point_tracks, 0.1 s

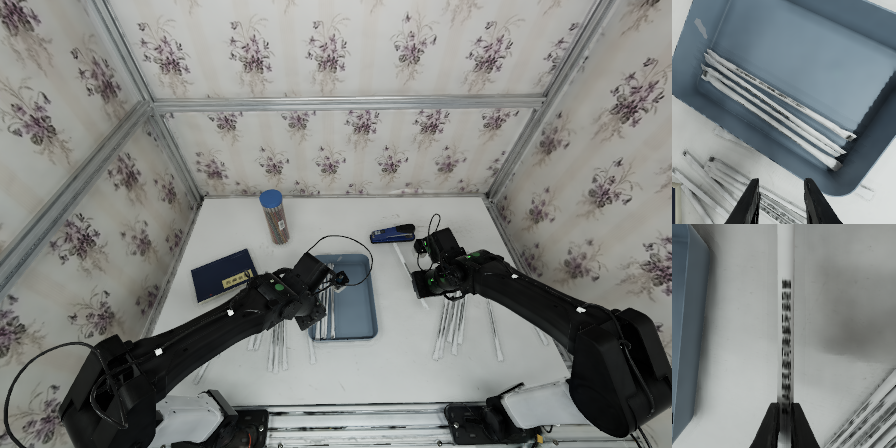R 226 174 773, -18 37 91, 97 -9 23, 7. L -58 204 718, 20 31 93, 52 77 -37, 30. Camera 789, 0 -65 -76
0: (441.6, 279.3, 0.663)
1: (414.3, 288.5, 0.770)
2: (423.2, 287.1, 0.776)
10: (298.1, 301.7, 0.606)
11: (318.1, 313.2, 0.708)
12: (308.5, 296.0, 0.727)

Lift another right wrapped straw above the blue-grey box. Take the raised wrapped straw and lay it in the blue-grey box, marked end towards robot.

0: (428.4, 277.8, 0.652)
1: (395.4, 294.1, 0.740)
2: (401.2, 289.4, 0.754)
10: (291.2, 299.2, 0.603)
11: (315.8, 314.1, 0.698)
12: (314.5, 293.7, 0.717)
